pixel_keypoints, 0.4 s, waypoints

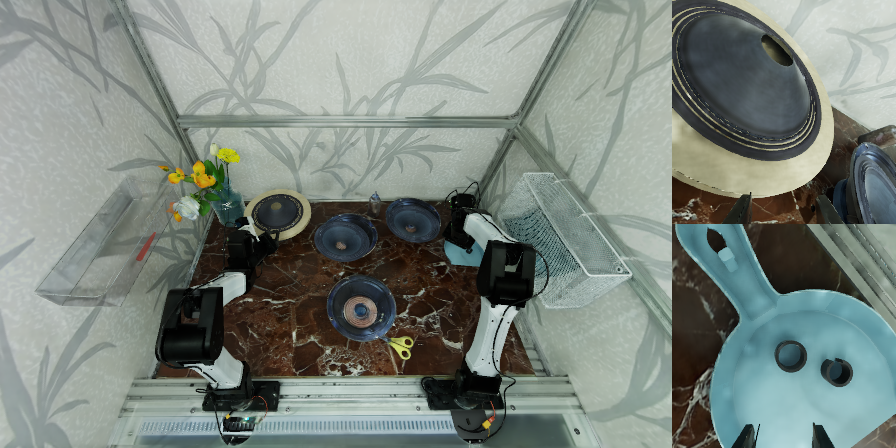R 458 66 1020, 35 35 87, 76 44 -48, 34. L -218 40 939, 27 -45 85, 78 -41 -47, 36. Camera 890, 0 -64 -77

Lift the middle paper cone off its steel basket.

R623511500616522497628530503 L426556481459534467445518461
